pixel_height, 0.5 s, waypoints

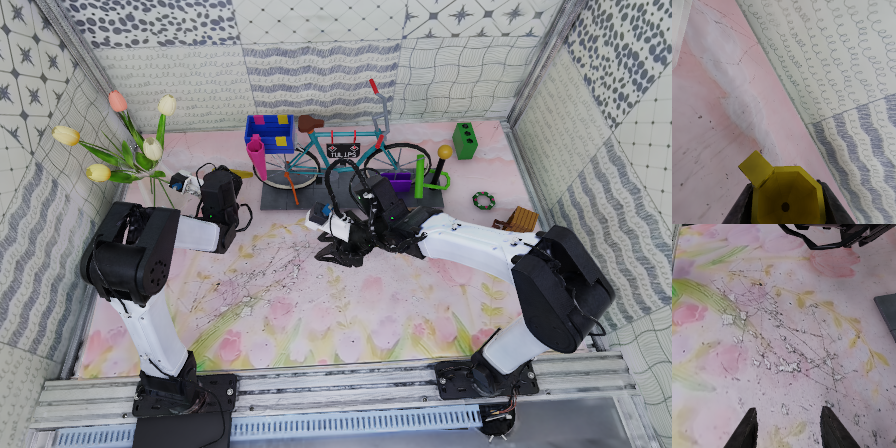R -34 724 374, -78 62 7, 13 6 99, 37. L -294 759 595, -28 33 90, 45 -78 43, 36. Camera 858, -1 86 51, 100 1 0

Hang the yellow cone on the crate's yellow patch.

R319248140502494502499 L215191128497488512464
